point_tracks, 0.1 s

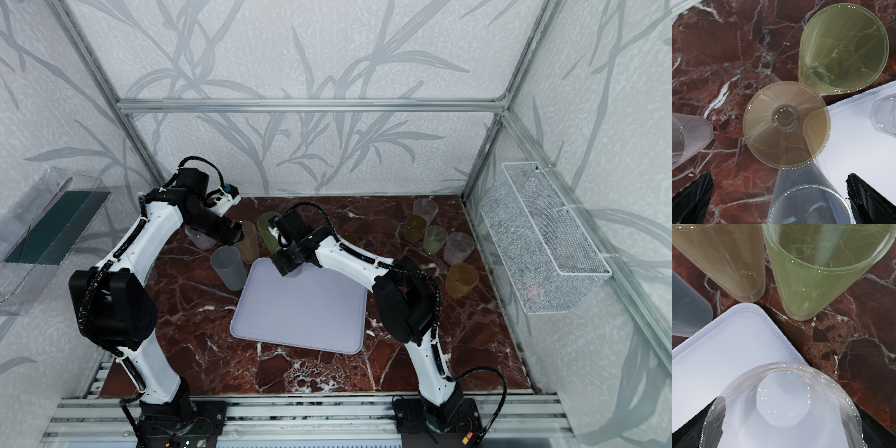R -139 93 917, -40 19 90, 73 -53 44, 82. L -312 21 891, 20 29 94, 88 37 -31, 95. Camera 883, 0 -64 -77
0: (301.1, 251.1, 0.810)
1: (274.9, 265.7, 0.895)
2: (302.4, 246.0, 0.940)
10: (201.6, 218.4, 0.779)
11: (242.8, 239.0, 0.873)
12: (212.0, 223.7, 0.908)

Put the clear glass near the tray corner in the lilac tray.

0: (302.2, 257.7, 0.831)
1: (277.9, 270.8, 0.918)
2: (303.0, 252.7, 0.959)
10: (211.2, 219.8, 0.806)
11: (250.2, 239.0, 0.902)
12: (219.7, 224.4, 0.936)
